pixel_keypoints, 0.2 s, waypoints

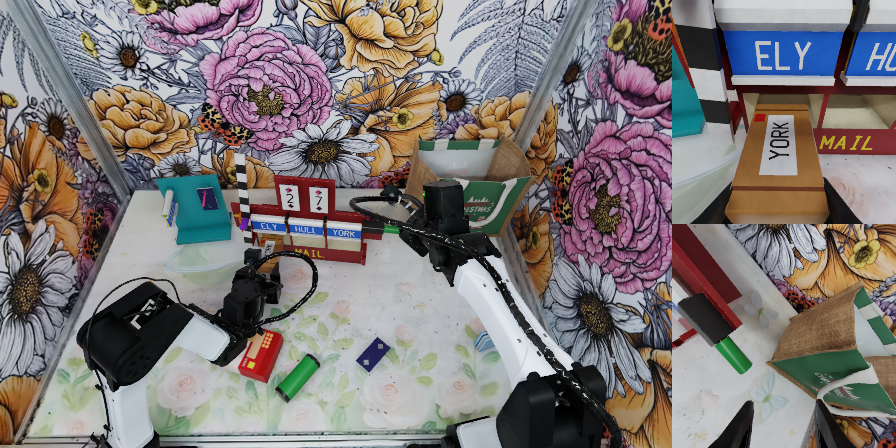R 174 -13 836, -6 -24 97, 66 -73 -14, 42. L -174 104 962, 10 -60 80, 99 8 -7, 55. Camera 885, 1 -65 -76

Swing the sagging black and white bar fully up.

R598513500572505499590477501 L417617504444564505418561504
